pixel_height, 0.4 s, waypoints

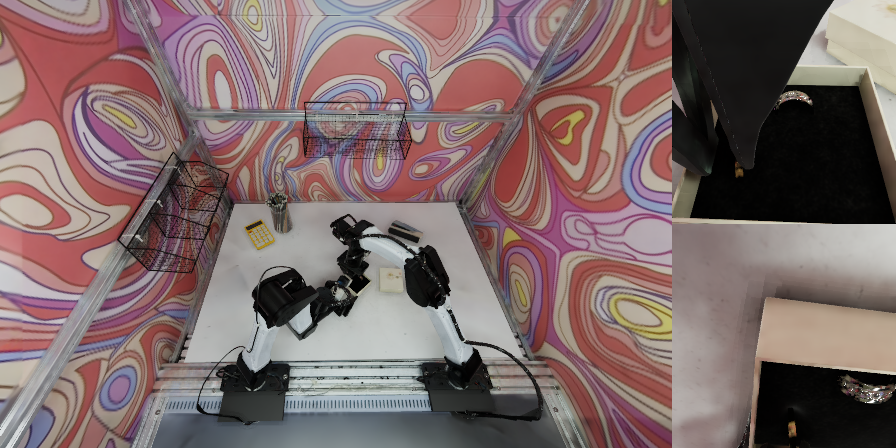R 52 861 436, -14 98 -16, 78 1 -62, 13. L 47 896 394, 64 41 64, 71 0 -71, 82. Camera 907, 0 78 63, 100 0 0

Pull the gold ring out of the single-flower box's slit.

R349278038499501498499 L347291012499500500497
